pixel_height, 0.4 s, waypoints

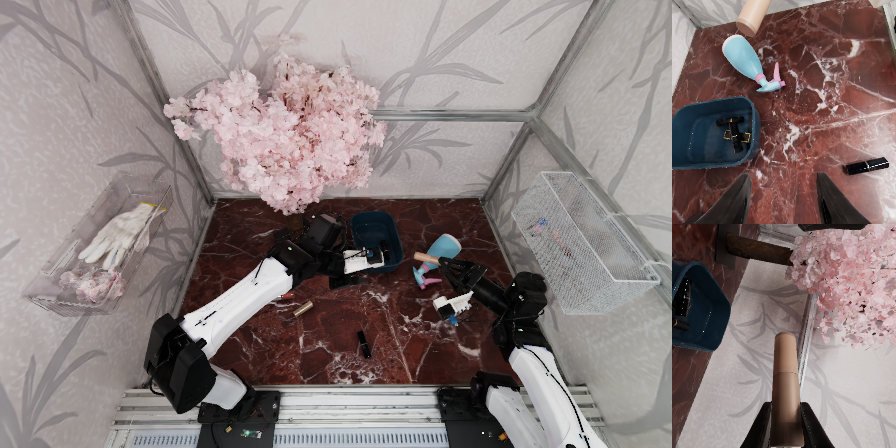R 278 632 385, -68 7 73, -23 -97 -12, 21. L 71 651 373, 70 68 22, 7 24 -97, 47. Camera 889, 1 78 63, 100 -1 0

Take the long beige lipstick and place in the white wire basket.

R501239345472563509479 L323288134489445504499
